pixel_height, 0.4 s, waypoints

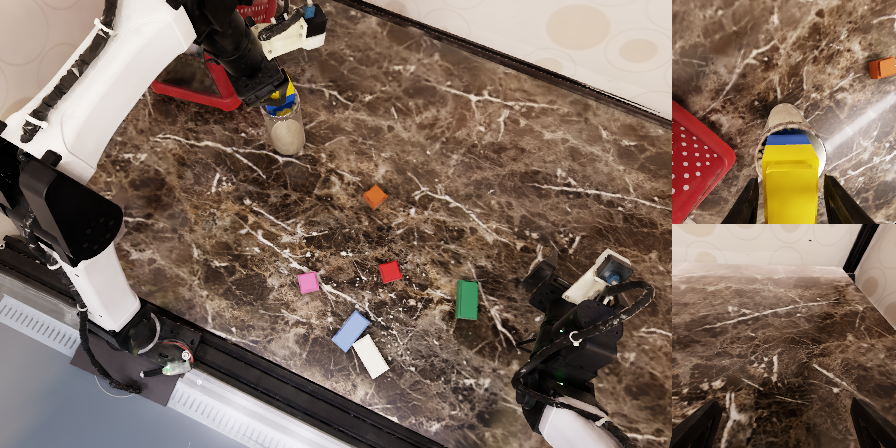R 393 701 101, 55 42 73, 82 -10 -56, 95. L -101 582 364, 24 97 10, 44 -1 -90, 46. Camera 771, -1 97 25, 100 1 0

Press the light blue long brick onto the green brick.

R555290033475490513481 L260088201499501500501
